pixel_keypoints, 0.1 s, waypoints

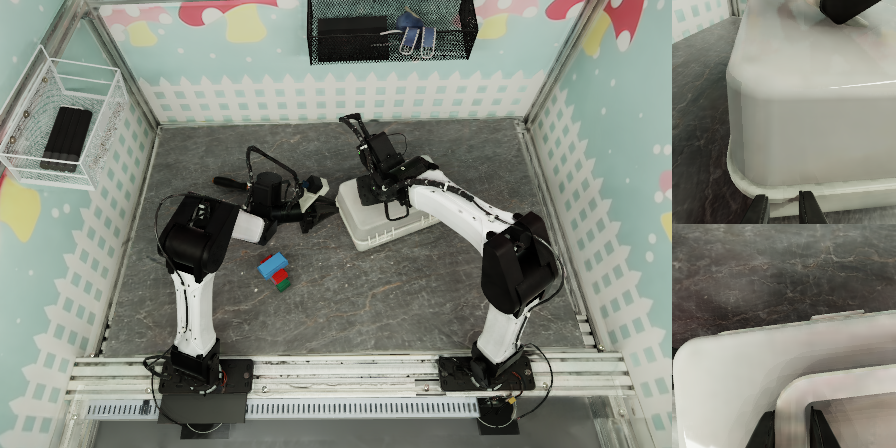R 89 -82 973, -13 -2 99, 97 -22 12, 19. L -7 -42 1047, 93 -10 36, 28 81 -51, 16. Camera 948, -2 -50 -86

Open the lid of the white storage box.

R555441467533436468542434467 L452481496498480498495466494
